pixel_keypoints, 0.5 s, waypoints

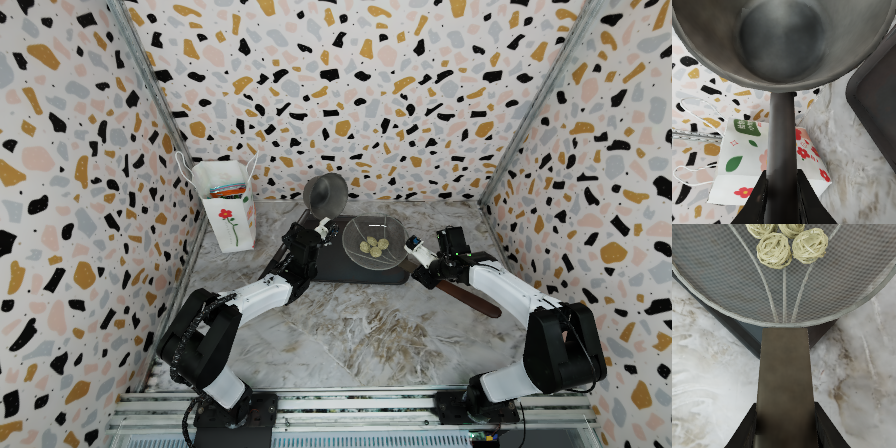R 254 148 912, -31 23 92, 75 -54 38, 37. L -116 10 877, -22 -58 78, 40 68 62, 18. Camera 901, 2 -64 -77

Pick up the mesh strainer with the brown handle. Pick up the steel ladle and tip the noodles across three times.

R605585503577578515582574498 L471559505465537513460532531
